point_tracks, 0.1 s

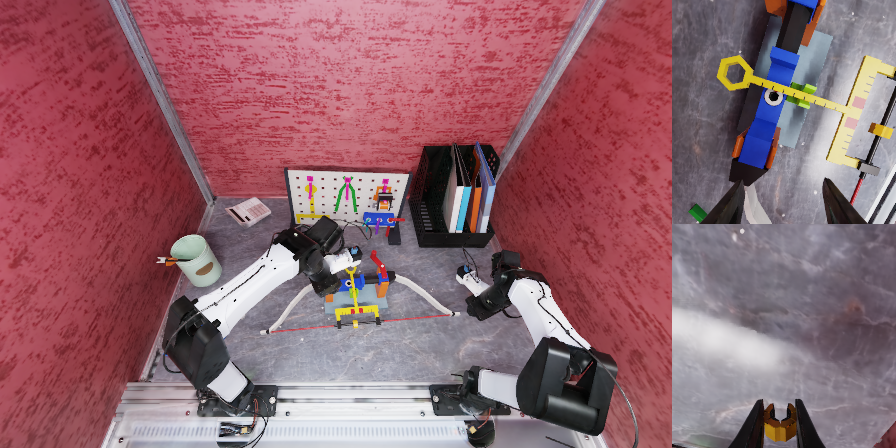R 411 257 833, -4 53 85, 91 -33 25, 21. L -16 161 779, 29 49 82, 41 72 -57, 57. Camera 879, 2 -63 -77
0: (495.1, 297.9, 0.731)
1: (468.7, 313.1, 0.828)
2: (479.7, 307.5, 0.838)
10: (315.4, 266.2, 0.680)
11: (336.0, 293.8, 0.757)
12: (324.9, 270.6, 0.801)

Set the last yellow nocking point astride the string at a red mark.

0: (494.3, 288.2, 0.715)
1: (471.0, 302.3, 0.816)
2: (476.2, 299.2, 0.821)
10: (307.7, 260.6, 0.685)
11: (328.1, 289.5, 0.763)
12: (314.0, 265.6, 0.809)
